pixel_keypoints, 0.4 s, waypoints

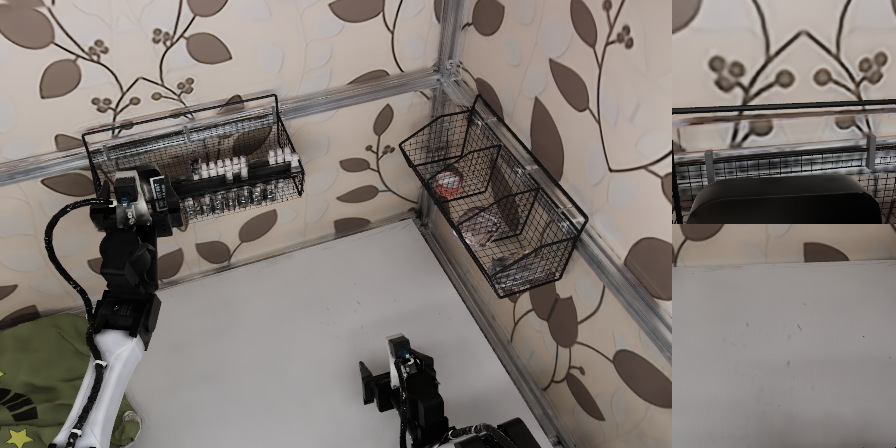R 98 262 1194, -30 -48 83, 95 -22 21, 93. L -335 -66 1053, -17 -86 49, 98 -11 16, 93. Camera 1162, -1 -67 -74

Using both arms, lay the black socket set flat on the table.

R575770500 L298523493332424493259435490
